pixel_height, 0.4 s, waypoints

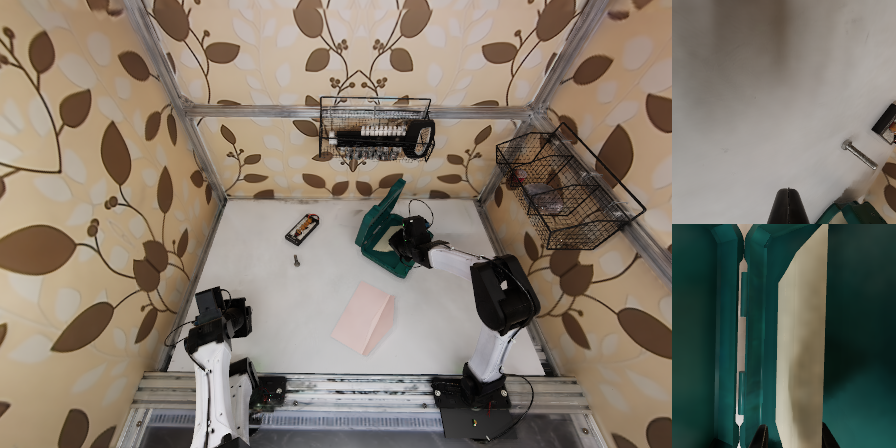R 210 821 584, -21 72 66, 65 61 -45, 27. L -262 799 323, 11 80 58, -13 -57 81, 0. Camera 893, 0 77 63, 100 0 0

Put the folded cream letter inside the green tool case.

R395248043496502496501 L248310095500499500500
